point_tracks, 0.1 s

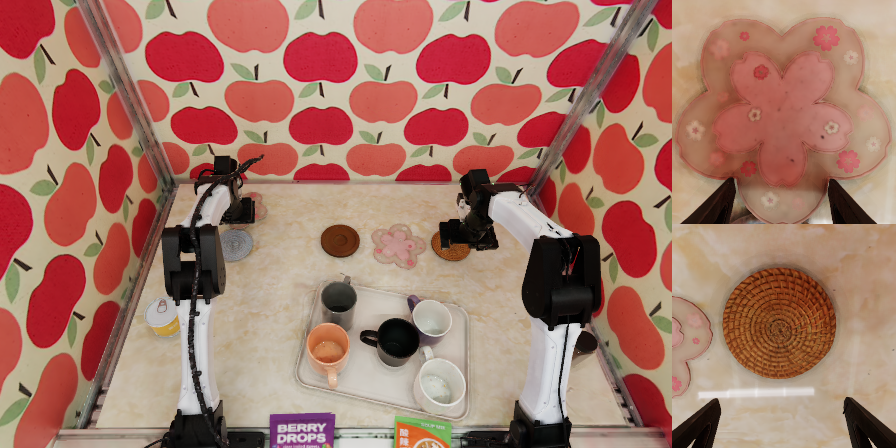R 325 59 1010, -2 47 88, 100 3 0, 92. L -279 -14 1105, -4 28 96, 100 -4 6, 66. Camera 879, 2 -63 -78
0: (475.5, 224.9, 0.905)
1: (438.9, 246.0, 1.010)
2: (481.6, 247.1, 1.011)
10: (229.2, 205.4, 0.990)
11: (253.5, 218.5, 1.108)
12: (223.3, 219.6, 1.103)

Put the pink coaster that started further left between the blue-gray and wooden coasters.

0: (475.5, 224.9, 0.905)
1: (438.8, 246.0, 1.011)
2: (481.6, 247.1, 1.011)
10: (227.5, 198.0, 0.974)
11: (250.2, 210.1, 1.092)
12: (224.1, 211.1, 1.088)
